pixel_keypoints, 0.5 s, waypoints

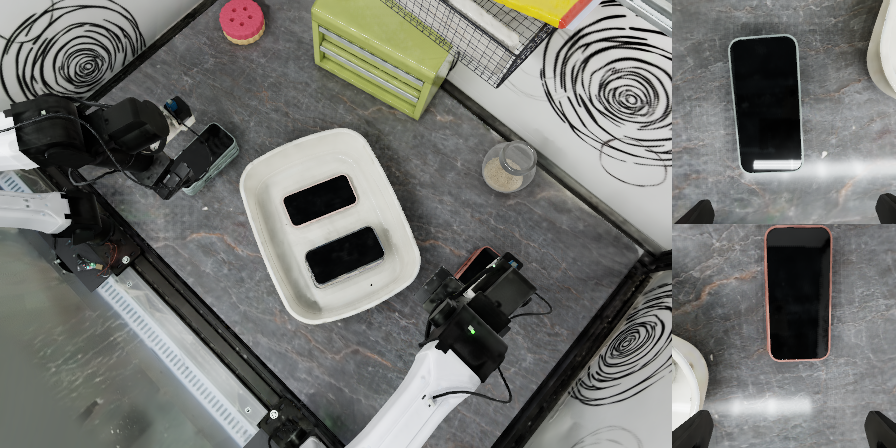R 209 138 741, 24 2 97, 72 67 -19, 93. L -304 -113 806, 22 -1 97, 73 66 -16, 94. Camera 902, 0 -24 -97

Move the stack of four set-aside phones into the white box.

R637643508605585506658657509 L291394500358440499314379501
